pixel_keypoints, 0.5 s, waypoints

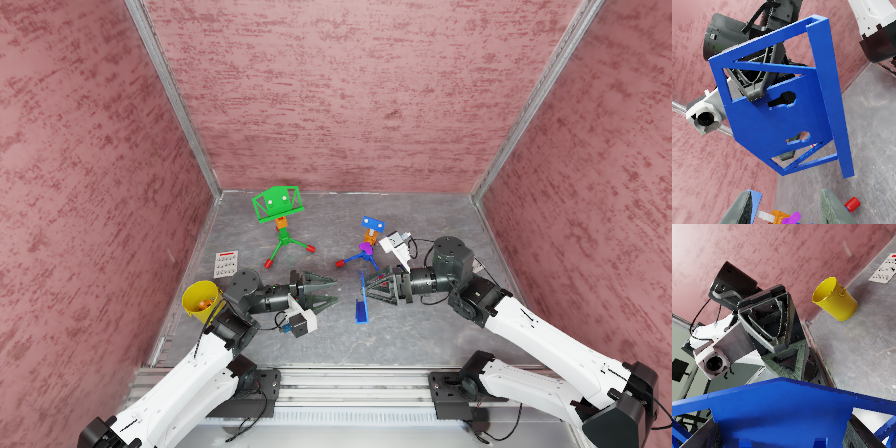R 69 140 602, -99 13 10, 10 -1 99, 71. L -10 154 612, 99 -9 9, 6 94 33, 42. Camera 863, 3 -63 -78

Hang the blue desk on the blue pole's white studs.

R586578476531588501529578437 L448619490503634462500590478
